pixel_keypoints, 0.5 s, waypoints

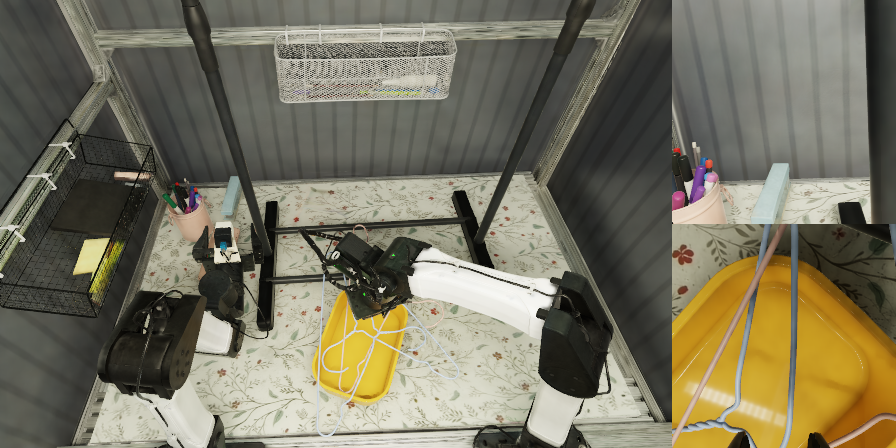R 67 166 820, -8 39 92, 94 -28 20, 25. L -235 14 872, -13 -85 51, 98 -5 16, 92. Camera 871, -3 -64 -77

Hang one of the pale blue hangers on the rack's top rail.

R539607546522626545539618541 L394584500
